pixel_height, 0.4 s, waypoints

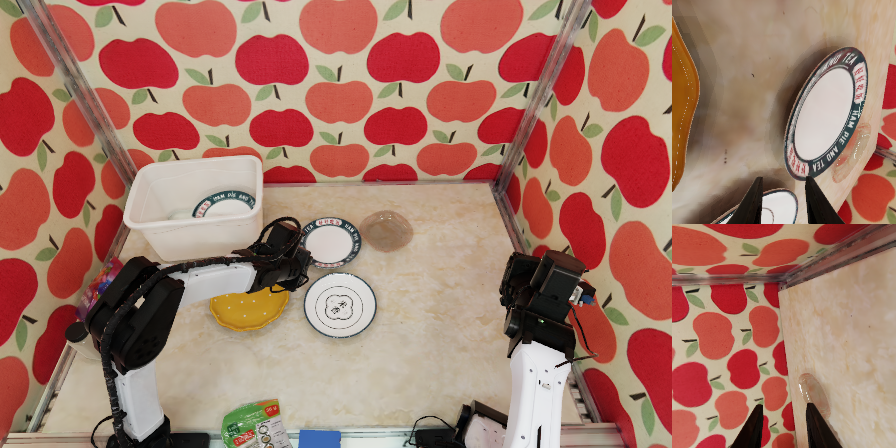R 354 638 431, 21 46 86, -11 89 -45, 32. L -87 803 541, 32 76 56, 37 -65 67, 32. Camera 858, -1 76 64, 100 1 0

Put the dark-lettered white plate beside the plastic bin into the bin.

R516263220500500500501 L312264024500499500501
